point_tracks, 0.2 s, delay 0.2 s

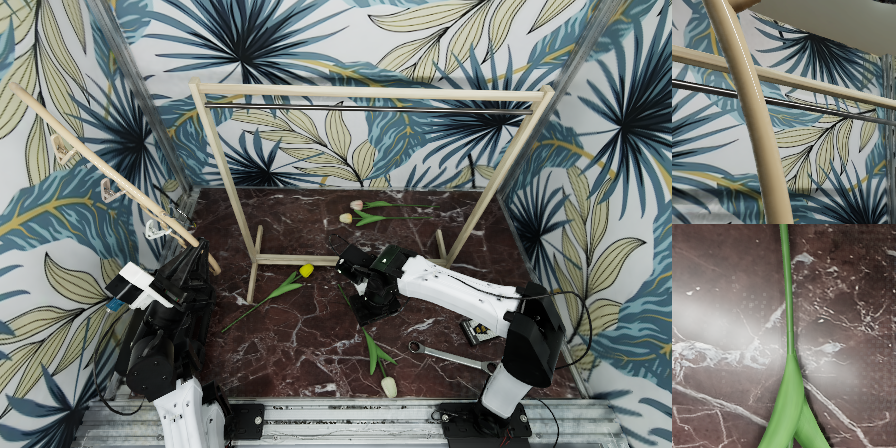R 81 225 794, -7 60 80, 92 -27 29, 46. L -221 36 531, 45 -90 -2, 83 42 -36, 7. Camera 881, 2 -62 -79
0: (377.5, 295.6, 0.698)
1: (356.9, 321.4, 0.784)
2: (381.1, 311.8, 0.803)
10: (168.1, 311.8, 0.534)
11: (205.9, 250.0, 0.527)
12: (194.7, 242.6, 0.536)

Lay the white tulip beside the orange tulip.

0: (372.2, 311.8, 0.772)
1: (353.5, 334.1, 0.858)
2: (375.9, 324.8, 0.878)
10: (168.1, 311.8, 0.534)
11: (204.4, 249.0, 0.528)
12: (196.1, 243.5, 0.535)
